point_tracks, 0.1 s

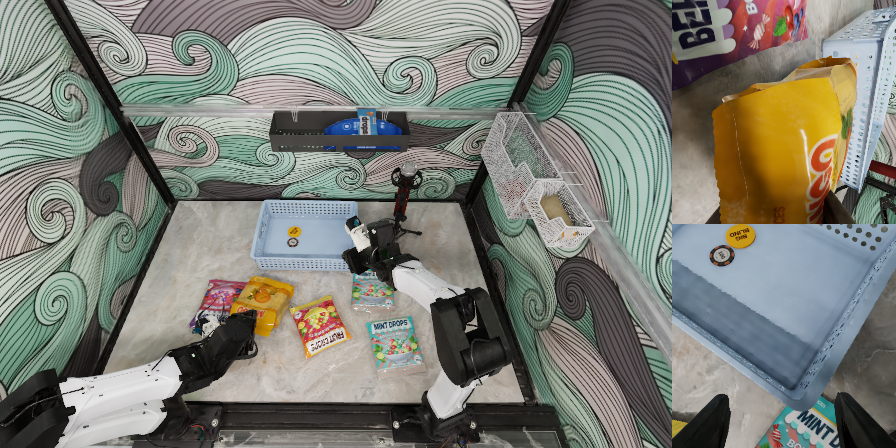R 52 82 942, -42 -6 91, 84 -41 36, 61. L -229 263 869, 18 -23 96, 17 -95 -26, 43. Camera 912, 0 -64 -77
0: (375.4, 258.5, 0.833)
1: (342.3, 258.1, 0.927)
2: (364.9, 245.9, 0.956)
10: (229.8, 347.6, 0.754)
11: (252.8, 310.8, 0.860)
12: (250.5, 331.0, 0.877)

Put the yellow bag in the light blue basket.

0: (380.1, 261.5, 0.823)
1: (345.5, 261.0, 0.916)
2: (367.9, 248.2, 0.946)
10: (228.4, 345.6, 0.739)
11: (250.5, 312.1, 0.848)
12: (250.3, 318.6, 0.854)
